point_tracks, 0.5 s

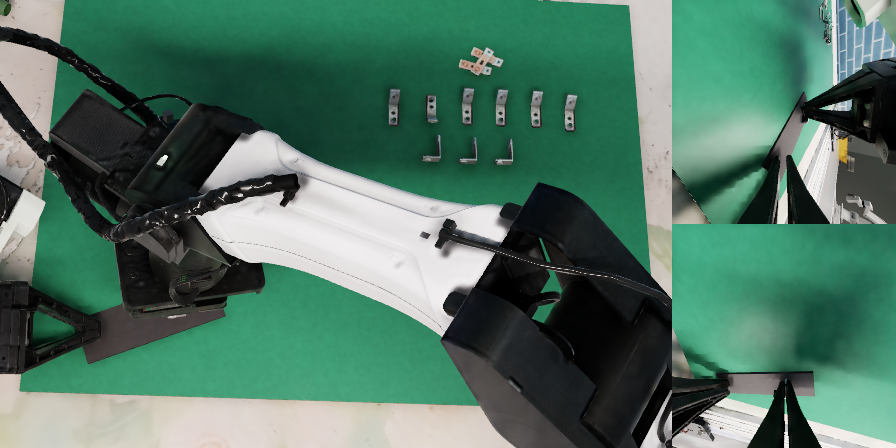R -123 56 852, -19 37 91, 96 -13 25, 1. L -203 84 841, 80 8 59, 60 -9 -80, 6. Camera 854, 7 -32 -94
0: (192.2, 240.5, 0.742)
1: (170.2, 295.0, 0.849)
2: (195.8, 291.3, 0.854)
10: (-75.0, 326.8, 0.770)
11: (87.7, 329.6, 0.830)
12: (74.4, 330.0, 0.851)

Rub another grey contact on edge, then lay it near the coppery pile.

0: (119.6, 267.5, 0.735)
1: (115.5, 318.2, 0.844)
2: (140.7, 313.8, 0.848)
10: (-76.3, 345.0, 0.777)
11: (80.4, 351.4, 0.846)
12: (64.0, 353.5, 0.866)
